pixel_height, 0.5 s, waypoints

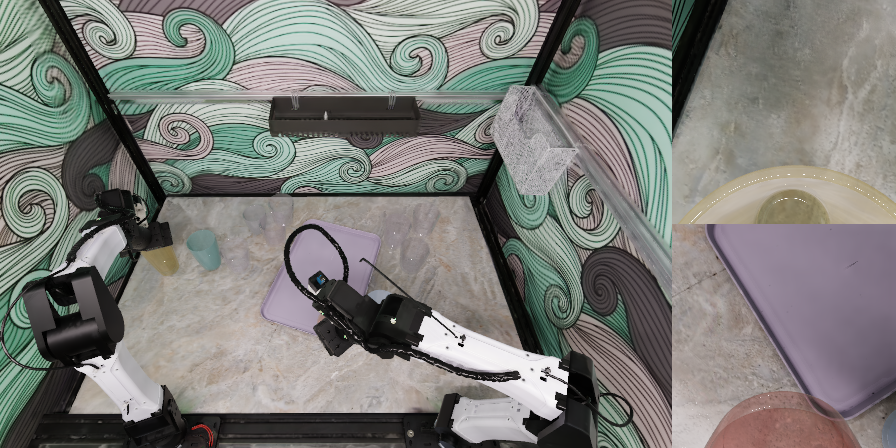R -11 680 304, -36 83 43, 76 -1 65, 63. L -514 747 572, -17 84 51, 94 0 33, 82. Camera 877, 0 76 65, 100 1 0

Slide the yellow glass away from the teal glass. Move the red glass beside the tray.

R302330159502476503494 L147243141505499502485
